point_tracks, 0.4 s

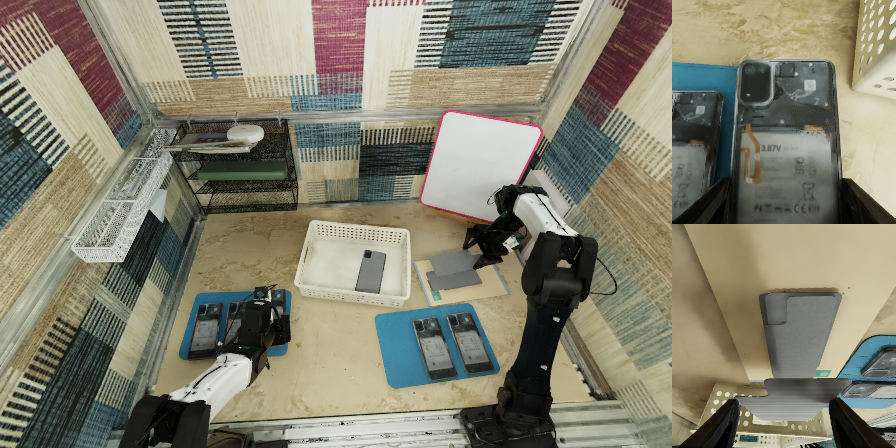R 410 97 933, -33 65 68, 18 75 -63, 69. L -180 270 862, 0 -2 100, 100 -9 0, 76. Camera 879, -2 -65 -76
0: (500.2, 230.8, 0.851)
1: (465.9, 244.4, 0.961)
2: (479.4, 268.6, 0.905)
10: (261.0, 338.3, 0.742)
11: (288.5, 320.0, 0.862)
12: (253.9, 323.0, 0.862)

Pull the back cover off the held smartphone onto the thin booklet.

0: (497.0, 243.5, 0.890)
1: (462.7, 256.9, 0.993)
2: (475.5, 279.2, 0.938)
10: (259.9, 343.6, 0.748)
11: (283.5, 328.8, 0.868)
12: (254.9, 331.2, 0.866)
